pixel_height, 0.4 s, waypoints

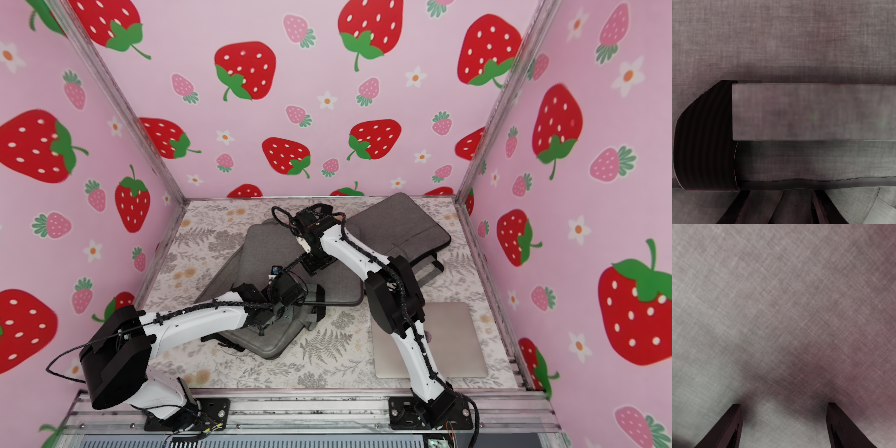R -73 801 480, -12 98 18, 79 -1 61, 61. L -183 820 350, -3 90 43, 100 4 -2, 36. Camera 879, -2 78 63, 100 2 0

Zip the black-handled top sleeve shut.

R319270066496499498501 L280307059500500500472
